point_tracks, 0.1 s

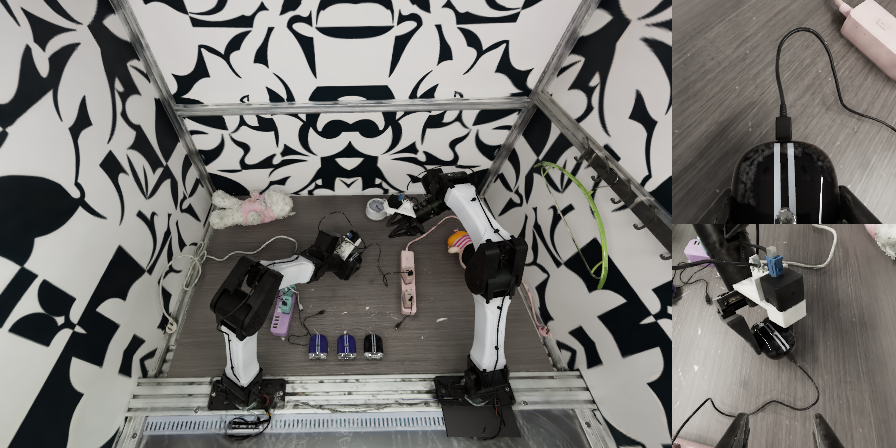R 172 16 880, -75 47 47, -9 -77 63, 38. L 51 132 976, 59 10 80, 66 51 -55, 57. Camera 901, 0 -62 -78
0: (426.1, 210.1, 0.824)
1: (393.4, 236.7, 0.862)
2: (389.4, 222.0, 0.898)
10: (329.5, 262.5, 0.880)
11: (358.6, 269.0, 0.955)
12: (343.2, 255.9, 0.998)

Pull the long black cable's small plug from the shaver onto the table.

0: (416.2, 214.9, 0.838)
1: (384.5, 240.8, 0.877)
2: (380.9, 226.2, 0.913)
10: (322.4, 251.5, 0.872)
11: (355.8, 261.1, 0.924)
12: (348.6, 247.4, 0.962)
